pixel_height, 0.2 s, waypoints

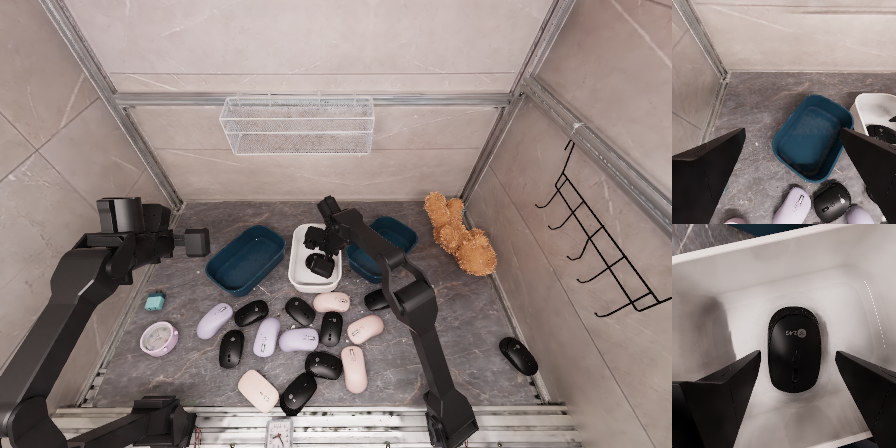R -43 748 496, -36 92 15, 26 -6 97, 68. L -364 520 401, 0 65 76, 100 -1 0, 86. Camera 803, 0 76 65, 100 0 0

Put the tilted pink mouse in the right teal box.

R322255066503500502501 L183236283500500500500
